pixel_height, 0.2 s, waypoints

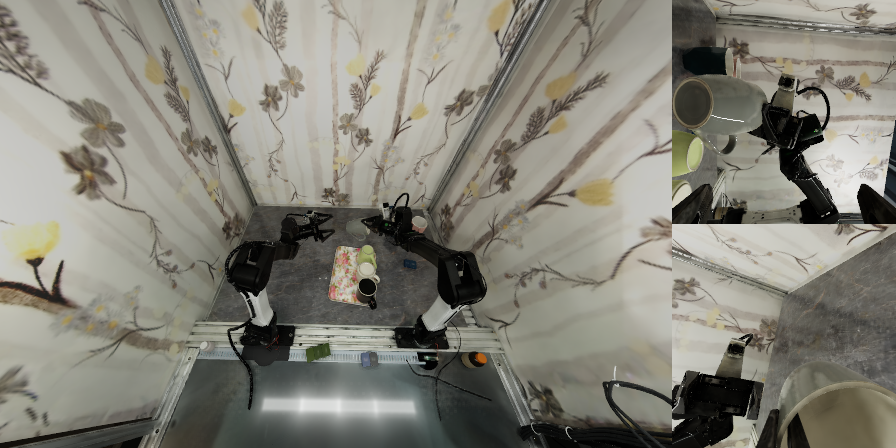R 143 658 580, -83 26 50, 40 90 19, 7. L -11 638 544, 95 -8 30, -10 -99 5, 91. Camera 877, 1 76 65, 100 -2 0

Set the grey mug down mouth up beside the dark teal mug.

R367224189490505466493 L324224241499497500501
